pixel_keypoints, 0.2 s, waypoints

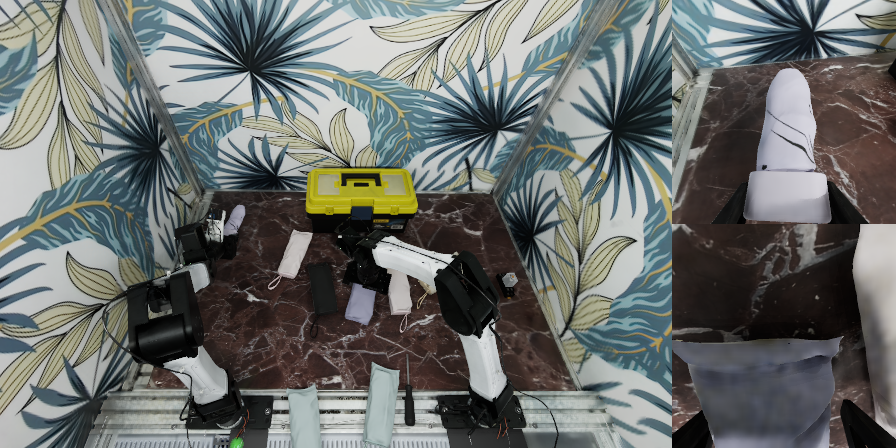R 93 189 943, 5 54 84, 96 22 -20, 86. L -337 38 962, 8 -36 93, 99 10 -5, 52. Camera 881, 1 -62 -78

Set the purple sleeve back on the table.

R531566491511584491547598492 L371531555390510552380509548
